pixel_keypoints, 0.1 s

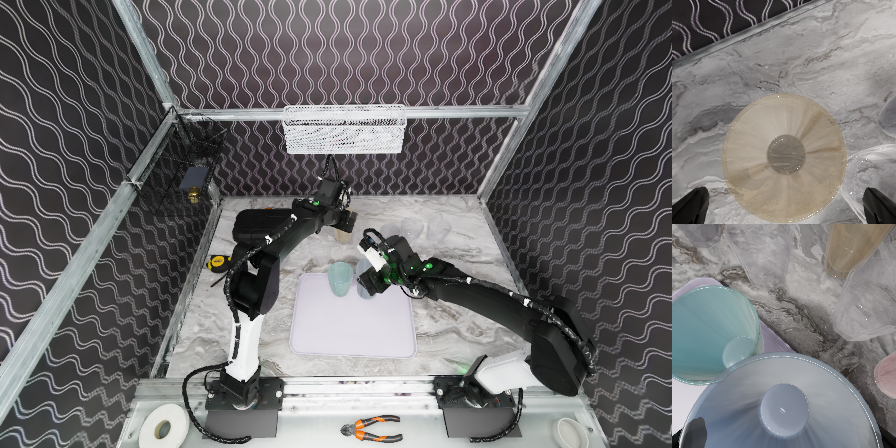R 101 142 831, -43 11 89, 74 -52 42, 83. L 13 -24 955, 29 2 96, 90 34 -28, 93. Camera 881, -1 -63 -77

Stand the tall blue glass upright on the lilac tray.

R558576515522587515543559510 L496490538522502532490484534
